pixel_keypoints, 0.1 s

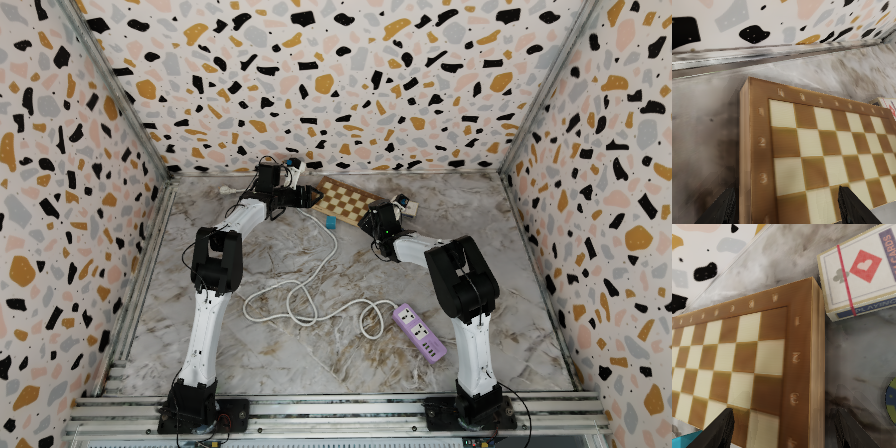R 119 -7 1130, -9 -26 96, 79 57 22, 66. L -74 -92 1175, 70 -11 70, 71 9 -70, 67. Camera 964, -1 -57 -82

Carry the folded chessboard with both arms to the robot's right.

R547512500528485500548506499 L447464507484461512468459505
